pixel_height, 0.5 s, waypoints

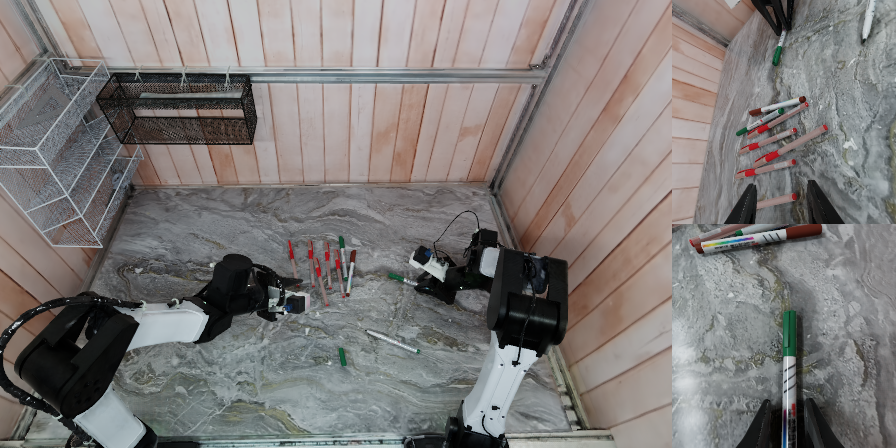R 219 861 515, -64 71 29, 39 -1 92, 25. L -87 788 457, 75 48 46, 0 70 -72, 36. Camera 878, 0 77 64, 100 0 0

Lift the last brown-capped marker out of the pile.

R419273078497512501522 L297290089500500500501
